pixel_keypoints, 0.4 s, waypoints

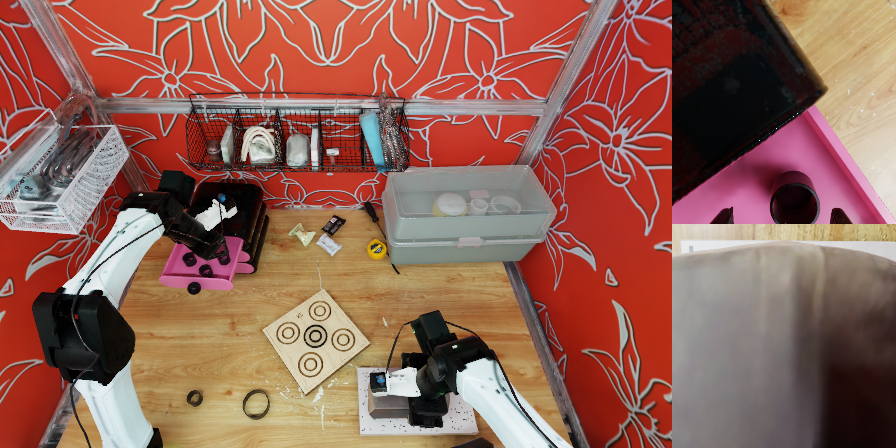R 157 368 750, -26 63 73, -1 -76 65, 92. L -293 56 868, 26 36 90, 78 47 -41, 45. Camera 877, -1 -66 -75

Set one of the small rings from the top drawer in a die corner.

R599730500577803497569714503 L353512504393549500374526505
